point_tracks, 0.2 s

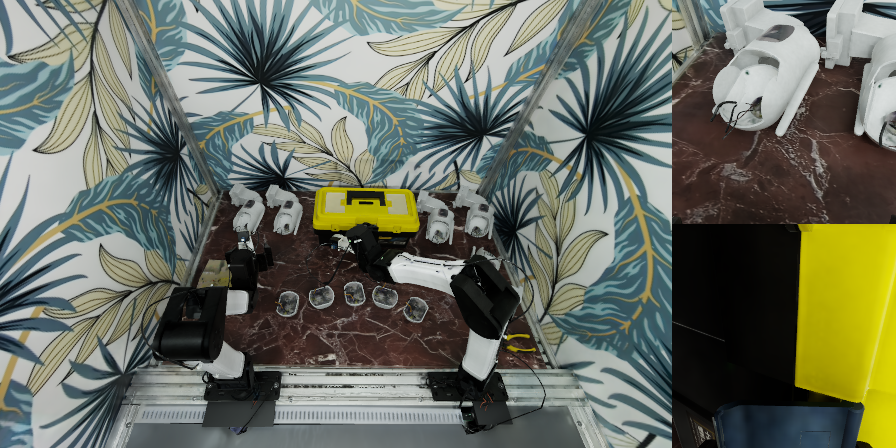R 99 31 926, 4 -41 91, 1 -91 -41, 58. L -285 84 936, -18 -50 85, 98 -12 14, 90. Camera 884, 0 -62 -79
0: (367.9, 251.4, 0.817)
1: (365.1, 243.8, 0.942)
2: (366.5, 222.7, 0.910)
10: (248.2, 271.9, 0.834)
11: (267.8, 246.8, 0.944)
12: (234.2, 251.1, 0.928)

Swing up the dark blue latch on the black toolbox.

0: (368.7, 249.6, 0.813)
1: (364.9, 245.4, 0.938)
2: (366.3, 223.9, 0.914)
